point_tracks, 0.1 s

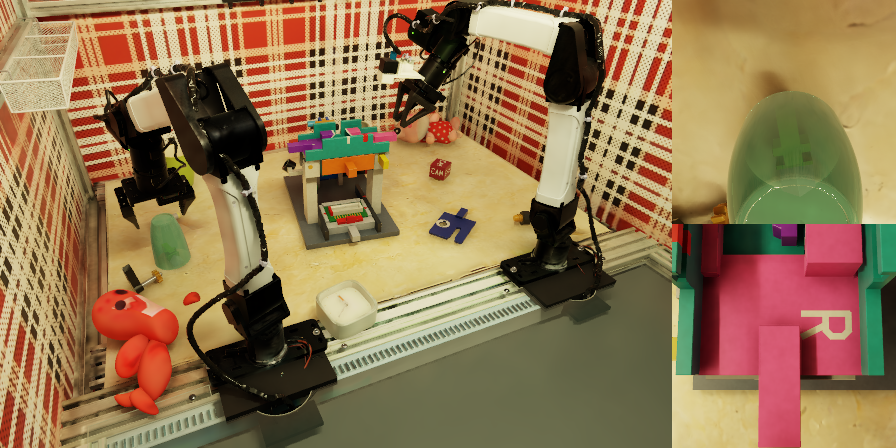R 145 -234 1013, -54 76 36, -26 -56 79, 34. L -355 -17 927, -14 67 73, 85 -30 44, 87. Camera 640, 0 -82 -58
0: (435.8, 69.7, 0.970)
1: (406.7, 122.4, 0.992)
2: (397.6, 113.2, 1.034)
10: (150.8, 171.0, 0.839)
11: (186.3, 208.1, 0.950)
12: (132.3, 223.7, 0.903)

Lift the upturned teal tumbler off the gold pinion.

0: (435.9, 69.8, 0.970)
1: (406.7, 122.4, 0.992)
2: (397.7, 113.2, 1.035)
10: (154.7, 177.5, 0.851)
11: (189.6, 213.2, 0.963)
12: (136.1, 229.1, 0.916)
